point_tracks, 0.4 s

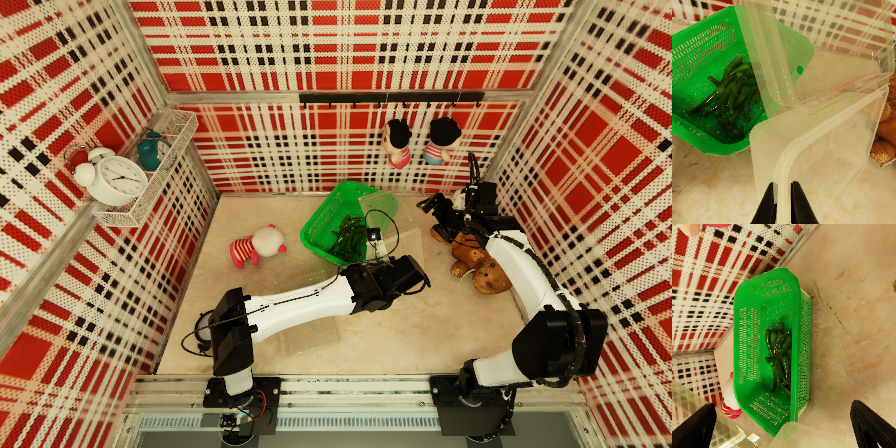R 278 -23 820, -39 -12 91, 62 70 36, 94. L 119 100 741, 15 -27 95, 97 -13 -19, 12. Camera 871, -1 -63 -78
0: (460.5, 220.8, 0.711)
1: (418.6, 202.6, 0.800)
2: (437.6, 229.5, 0.841)
10: (379.8, 281.3, 0.626)
11: (385.7, 260.1, 0.738)
12: (374.0, 261.4, 0.744)

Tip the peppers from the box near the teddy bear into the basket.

0: (460.5, 220.9, 0.711)
1: (418.5, 202.6, 0.800)
2: (437.6, 229.6, 0.841)
10: (384.7, 294.3, 0.624)
11: (393.0, 276.1, 0.735)
12: (382.9, 278.6, 0.743)
